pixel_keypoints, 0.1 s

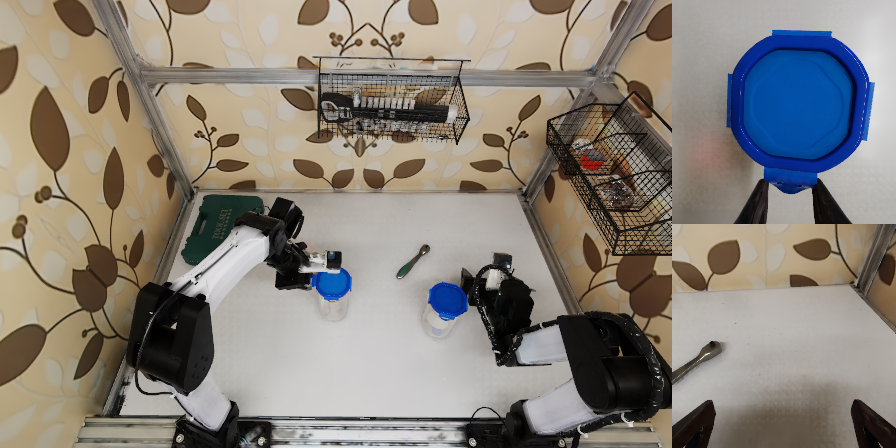R 376 128 925, 8 -51 86, 100 8 -5, 95. L -68 132 855, 36 51 78, 0 84 -55, 33. Camera 885, 0 -64 -77

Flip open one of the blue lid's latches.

R660624500 L454550494463601502465574498
